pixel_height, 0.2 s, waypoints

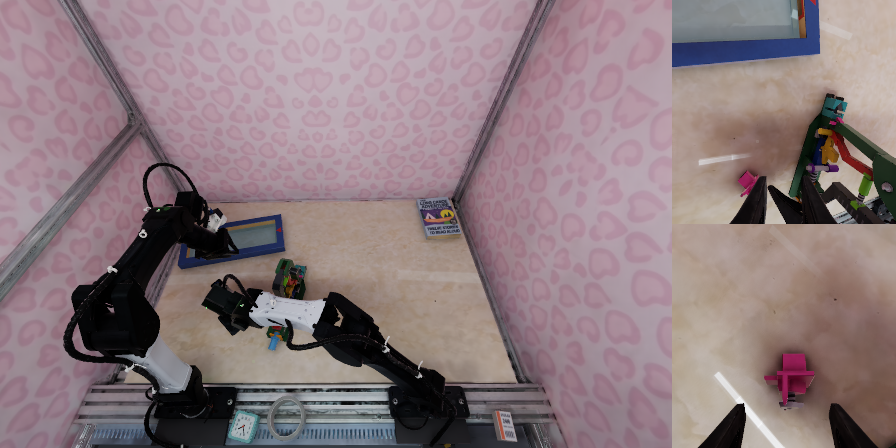R -311 830 341, -38 85 35, 67 0 74, 60. L -331 707 482, 38 90 22, 91 -40 7, 26. Camera 884, -1 77 64, 100 2 0

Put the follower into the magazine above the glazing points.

R240313043500500500501 L232253177500500500499
